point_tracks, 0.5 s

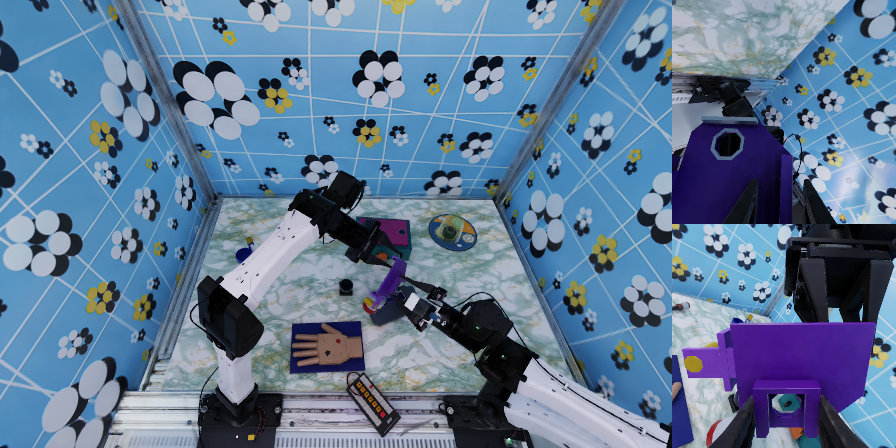R 149 148 691, -76 -48 43, 52 -85 -3, 44. L 124 76 683, 82 51 24, 52 -85 2, 32. Camera 883, 0 -64 -77
0: (449.2, 320.6, 0.639)
1: (393.5, 300.0, 0.692)
2: (408.1, 276.5, 0.690)
10: (347.7, 230.7, 0.654)
11: (396.7, 247.6, 0.684)
12: (384.8, 267.2, 0.683)

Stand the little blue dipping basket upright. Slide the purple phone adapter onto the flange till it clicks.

0: (449.1, 320.6, 0.639)
1: (394.2, 298.7, 0.692)
2: (407.3, 277.8, 0.690)
10: (350.4, 232.1, 0.650)
11: (399.8, 247.5, 0.681)
12: (388.4, 267.1, 0.682)
